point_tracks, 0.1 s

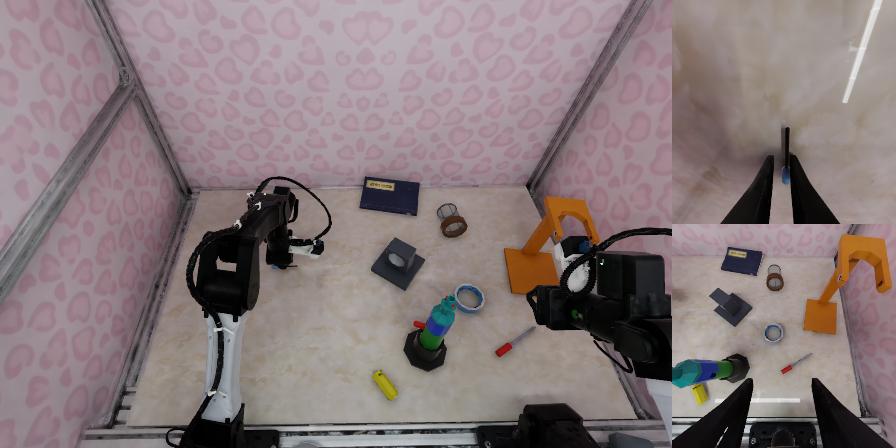R 388 133 657, -1 -2 100, 100 -2 1, 61. L -148 110 1013, 0 62 79, 4 79 -62, 18. Camera 871, 0 -63 -78
0: (597.0, 315.0, 0.537)
1: (526.8, 297.7, 0.657)
2: (570.9, 296.7, 0.657)
10: (277.9, 237.9, 0.918)
11: (282.8, 268.9, 1.001)
12: (283.5, 257.3, 1.024)

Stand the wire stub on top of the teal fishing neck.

0: (597.2, 315.2, 0.536)
1: (526.9, 298.0, 0.656)
2: (571.5, 297.1, 0.656)
10: (278.1, 240.4, 0.922)
11: (282.9, 271.4, 1.003)
12: (283.6, 259.9, 1.027)
